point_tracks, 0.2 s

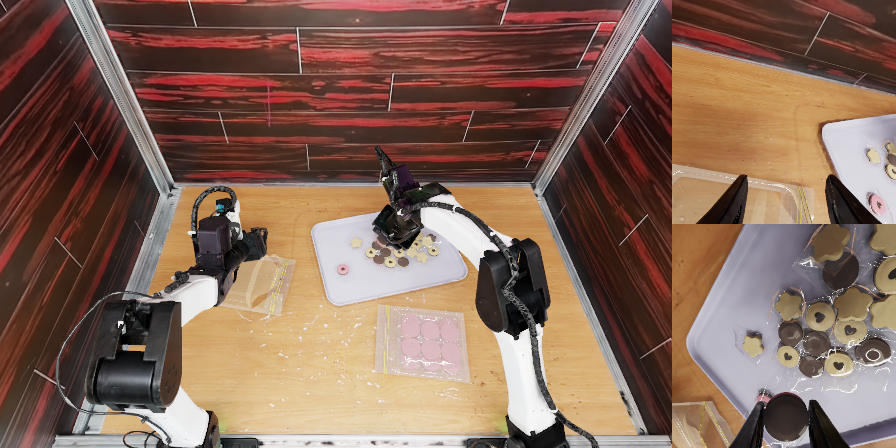R 120 36 1000, -24 35 90, 78 62 -3, 29. L -199 24 955, 22 -37 90, 94 -15 -29, 53. Camera 899, 0 -63 -78
0: (402.6, 221.2, 0.891)
1: (376.2, 232.3, 1.000)
2: (391.4, 244.5, 0.999)
10: (230.2, 256.0, 0.847)
11: (266.8, 231.8, 0.945)
12: (239.8, 236.3, 0.966)

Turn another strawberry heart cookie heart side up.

0: (413.3, 207.4, 0.905)
1: (371.4, 216.9, 0.987)
2: (380.3, 233.0, 0.988)
10: (260.9, 240.6, 0.872)
11: (297.9, 210.6, 0.947)
12: (273.9, 216.1, 0.984)
